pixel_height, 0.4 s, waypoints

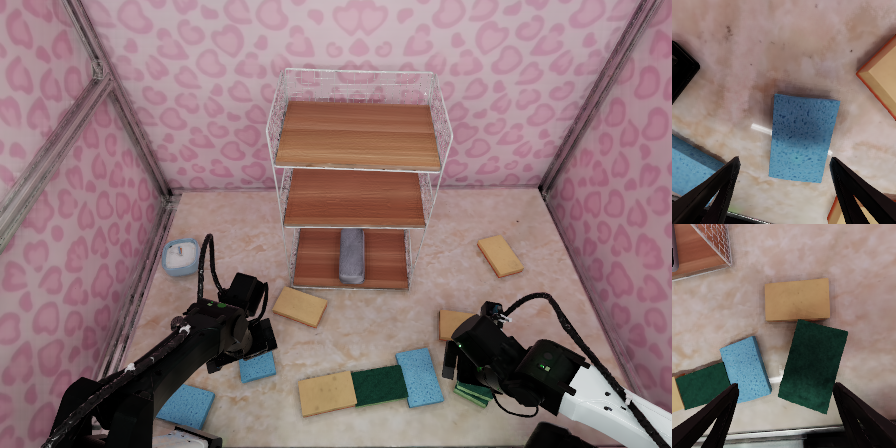R 262 779 287, -2 89 45, 98 10 -16, 93. L -205 830 333, -7 98 19, 93 -1 38, 93. Camera 885, -1 77 64, 100 1 0

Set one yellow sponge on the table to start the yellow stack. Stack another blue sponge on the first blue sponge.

R438371104486437496501 L226362060499472502501
